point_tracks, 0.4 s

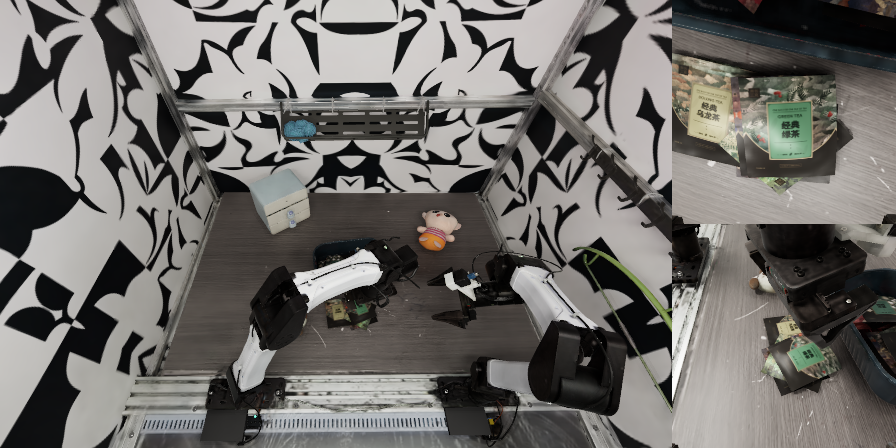R 256 196 738, -91 20 35, 7 -78 63, 86. L 82 210 815, -12 51 85, 93 -23 27, 86. Camera 883, 0 -63 -78
0: (485.4, 294.3, 0.696)
1: (437.8, 319.7, 0.705)
2: (431.8, 281.1, 0.772)
10: (374.3, 283.1, 0.713)
11: (380.9, 291.5, 0.830)
12: (347.3, 302.8, 0.801)

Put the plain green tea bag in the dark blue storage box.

0: (485.4, 294.3, 0.696)
1: (437.8, 320.0, 0.704)
2: (431.8, 280.9, 0.772)
10: (377.5, 290.3, 0.769)
11: (378.1, 295.0, 0.892)
12: (347.1, 304.8, 0.854)
